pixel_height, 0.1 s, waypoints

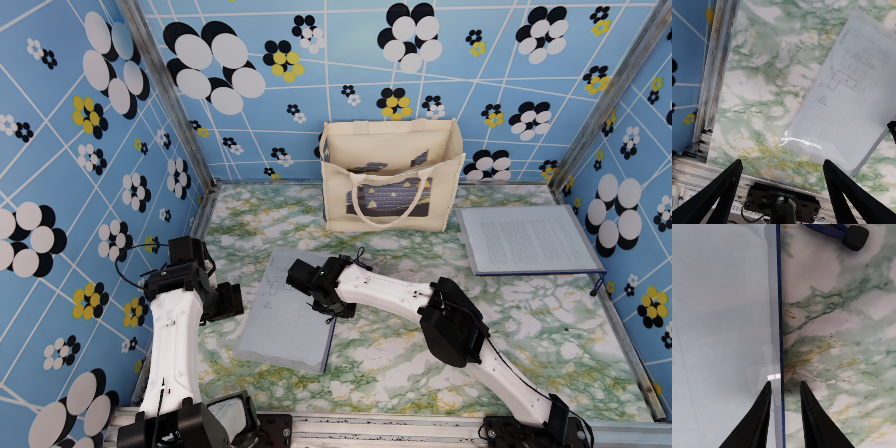R -24 873 408, 8 96 27, 97 -1 -23, 28. L -287 740 339, -6 97 25, 96 -1 27, 83. Camera 893, -3 79 61, 100 4 0

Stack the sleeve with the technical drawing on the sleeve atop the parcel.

R338310009497497502499 L218312153500500500501
